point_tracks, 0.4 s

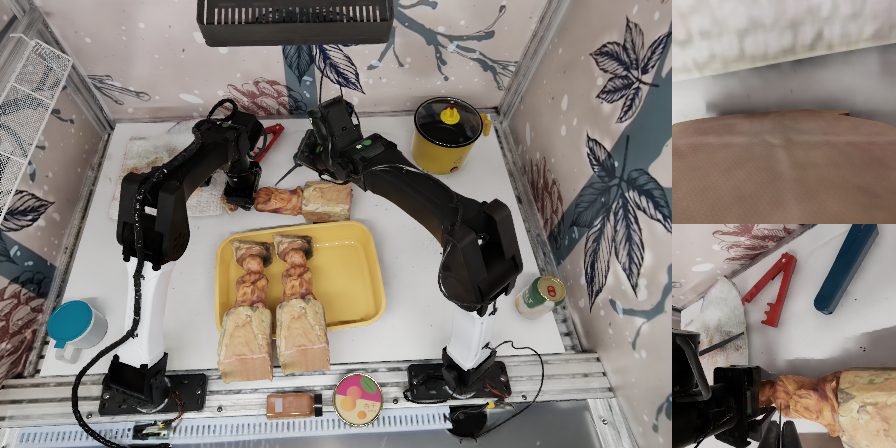R -57 -149 869, -43 -18 88, 80 37 47, 1. L -218 -67 1024, 0 44 90, 10 -90 43, 52. Camera 883, 1 -50 -86
0: (332.9, 156.1, 0.763)
1: (304.9, 151.8, 0.864)
2: (313.1, 156.4, 0.874)
10: (238.8, 170.9, 0.916)
11: (251.8, 185.1, 1.039)
12: (246.3, 210.0, 1.008)

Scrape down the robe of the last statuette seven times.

0: (307.0, 161.1, 0.786)
1: (282.5, 156.5, 0.886)
2: (290.3, 160.6, 0.896)
10: (238.8, 170.9, 0.916)
11: (250.3, 192.0, 1.031)
12: (247.9, 202.8, 1.017)
